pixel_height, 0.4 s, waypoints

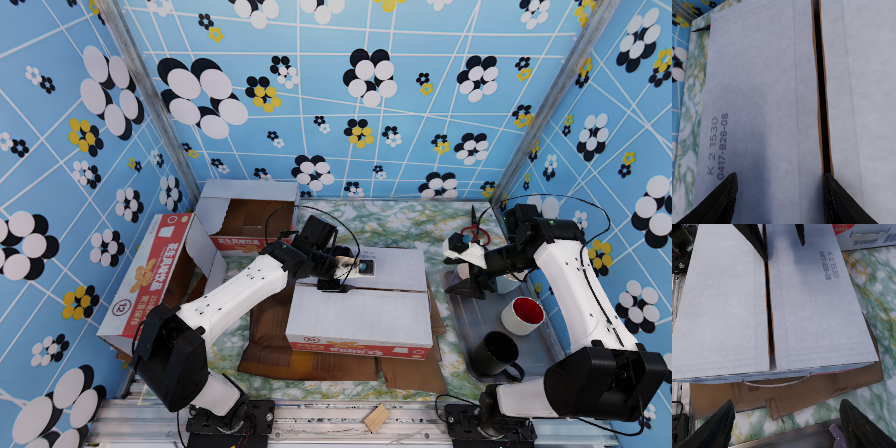R 272 630 376, -68 72 13, 19 0 98, 75. L 45 685 411, 64 73 24, -8 38 -92, 60. Camera 886, 1 76 64, 100 -1 0

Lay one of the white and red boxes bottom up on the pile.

R451276256500500500500 L350273193499500503499
